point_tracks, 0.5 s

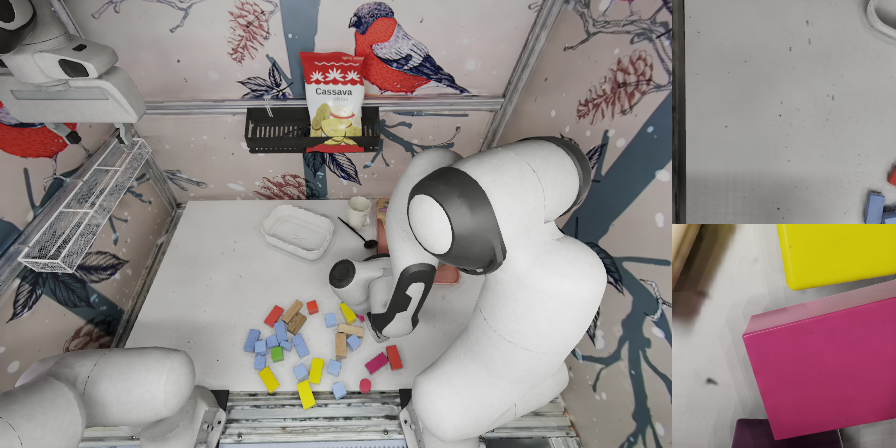R 116 258 890, 37 52 77, -27 -73 62, 48. L -413 -151 527, 0 67 75, 100 0 -1, 77. Camera 881, 0 -65 -76
0: (363.4, 298.1, 0.798)
1: (379.6, 322.6, 0.869)
2: (371.6, 301.5, 0.911)
10: (49.1, 64.0, 0.437)
11: (125.9, 137.3, 0.527)
12: (70.1, 137.2, 0.527)

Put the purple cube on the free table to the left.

0: (362.6, 299.2, 0.803)
1: (378.7, 323.5, 0.874)
2: (370.9, 302.6, 0.916)
10: (49.0, 64.0, 0.437)
11: (126.0, 137.3, 0.526)
12: (69.8, 137.2, 0.527)
